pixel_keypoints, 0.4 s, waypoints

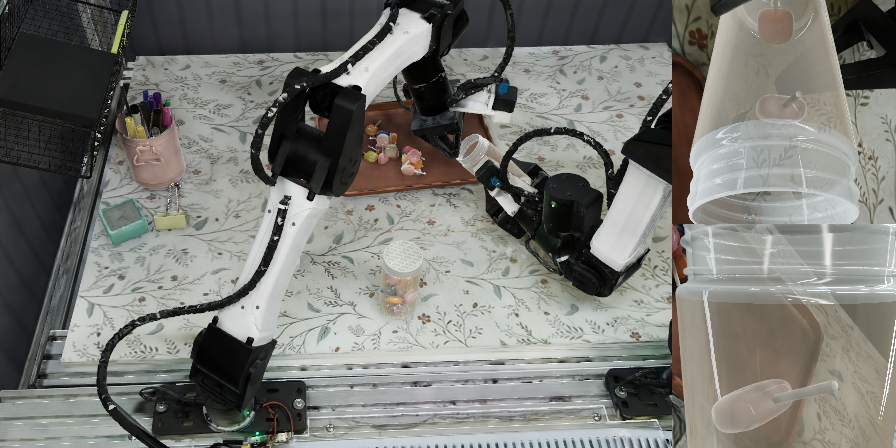R 265 -75 1089, -31 -59 74, 64 -71 -30, 53. L 180 -118 1059, 39 66 64, -21 74 -64, 12. Camera 861, 0 -64 -77

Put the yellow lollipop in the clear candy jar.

R706496500659440494673418506 L581279489605384489607360492
